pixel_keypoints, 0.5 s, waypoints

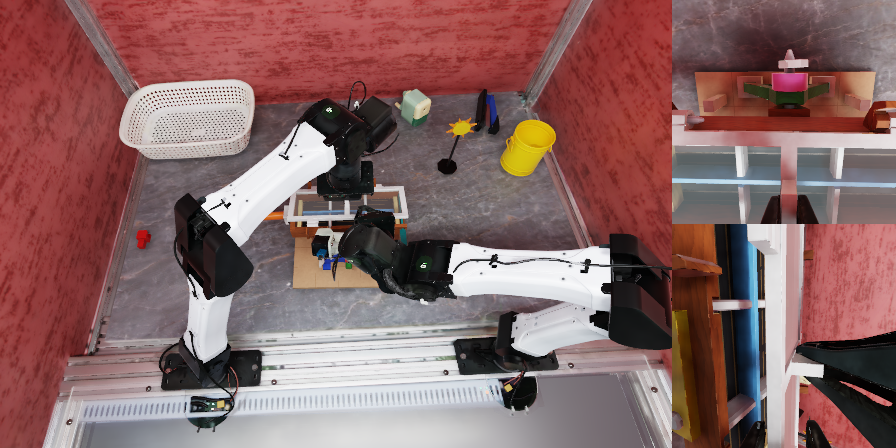R 55 -17 746, -20 -55 81, -6 -82 -57, 20. L 22 -56 766, 6 31 95, 100 -2 -5, 8. Camera 831, -2 -49 -87

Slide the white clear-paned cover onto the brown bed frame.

R545544501526503501526478502 L509419500516458500506459500
